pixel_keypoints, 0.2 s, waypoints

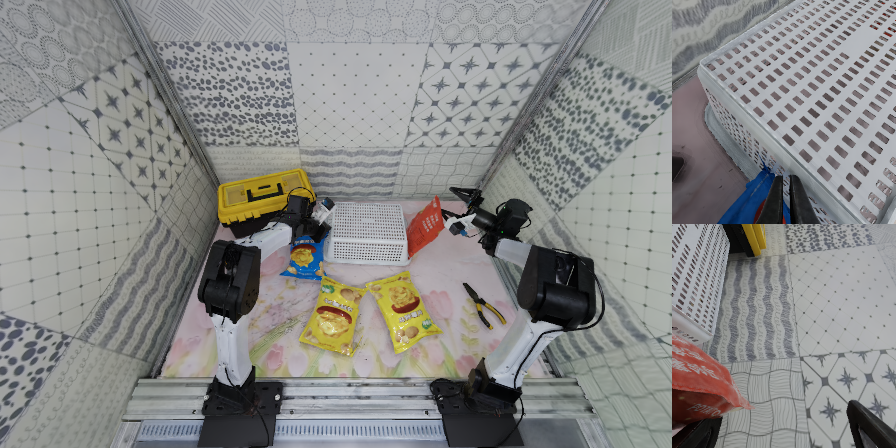R 372 -75 794, -73 -53 43, 6 -68 -73, 91. L -32 13 887, 57 3 82, 65 59 -47, 8. Camera 799, 0 -63 -78

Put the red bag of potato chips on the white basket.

R644494503602485503615448505 L470505500494509500489502500
